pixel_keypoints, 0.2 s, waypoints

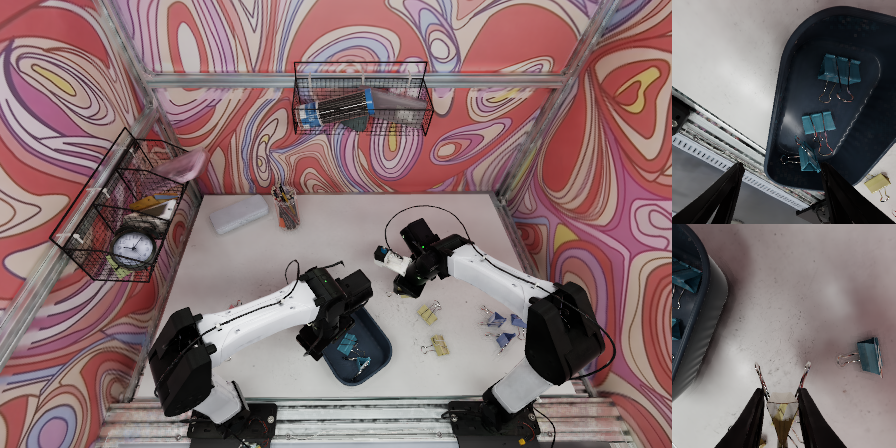R 177 167 878, -27 47 84, 51 -67 53, 30. L -22 276 759, 0 64 77, 71 -54 45, 69. Camera 884, 0 -64 -77

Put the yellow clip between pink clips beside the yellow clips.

R595590469569617480574604468 L489642500503657498478692502
